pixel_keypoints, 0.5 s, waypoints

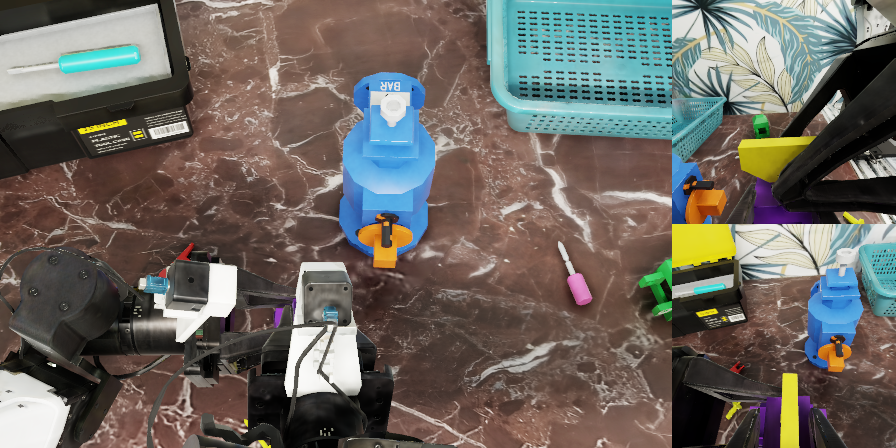R -20 78 651, -9 -62 78, 99 -1 11, 35. L -29 79 679, 100 -1 -4, 0 93 -36, 32. Camera 857, -1 -41 -91

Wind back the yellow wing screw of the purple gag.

R494828488447638488510637490 L322644499464659507464625490
